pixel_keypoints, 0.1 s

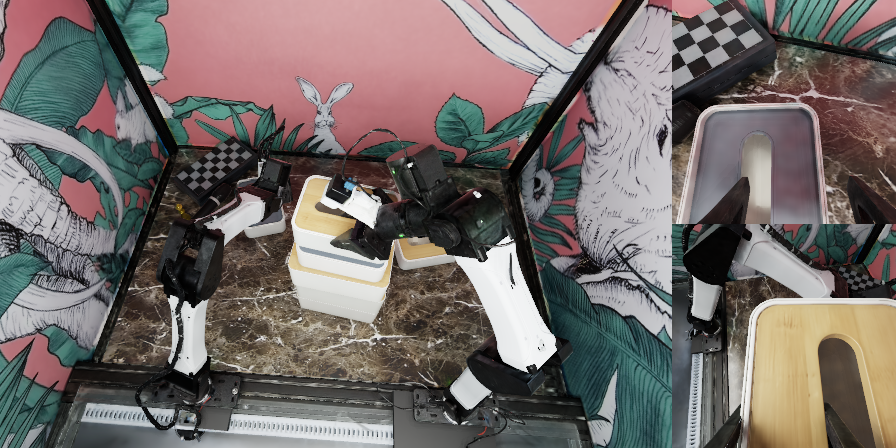R 10 12 645, -75 15 64, 26 -83 49, 47. L -192 -101 1090, -18 -24 95, 97 -18 14, 70. Camera 988, 3 -51 -86

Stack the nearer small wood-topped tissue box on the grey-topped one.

R565494499504518517507503482 L435458500451444501418452499
